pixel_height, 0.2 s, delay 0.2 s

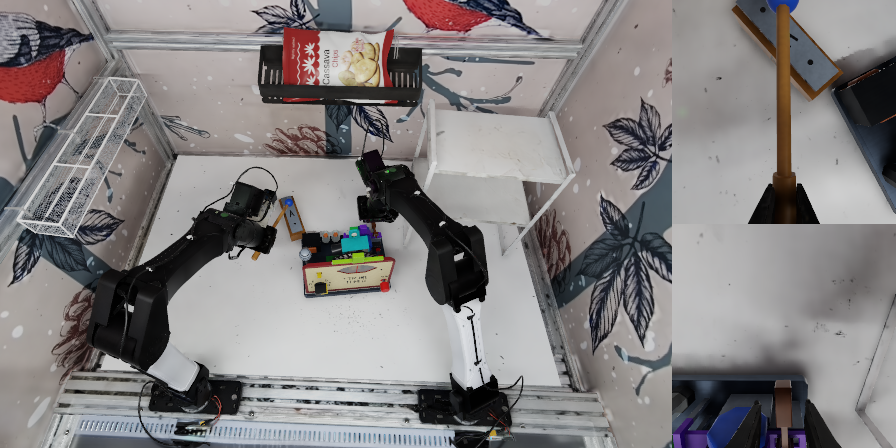R 105 847 566, -3 96 26, 100 1 9, 29. L -184 821 481, 16 90 41, 93 0 -37, 14. Camera 932, 0 84 54, 100 0 0

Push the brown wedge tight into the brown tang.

R373219071500500500499 L265239111500500500486
